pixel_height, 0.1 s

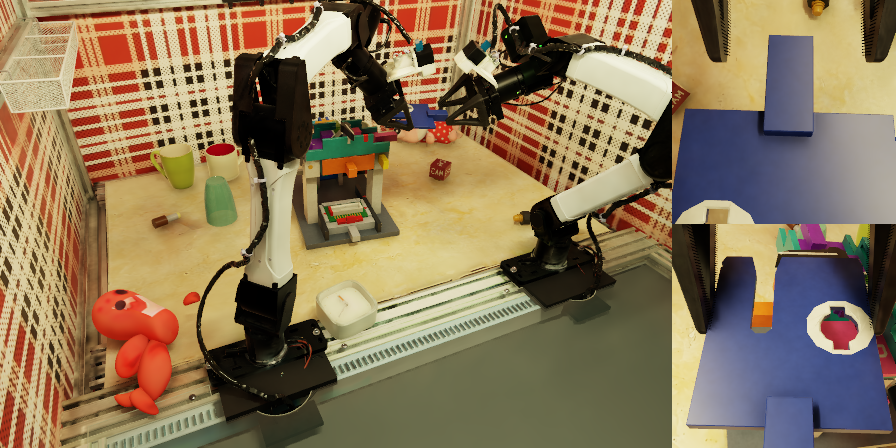R 223 342 875, -90 43 1, -9 -22 97, 54. L 133 344 872, 66 72 21, 7 22 -97, 81. Camera 640, 0 58 82, 100 0 0

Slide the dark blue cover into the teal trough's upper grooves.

R444115287499503498501 L404112296500500500459
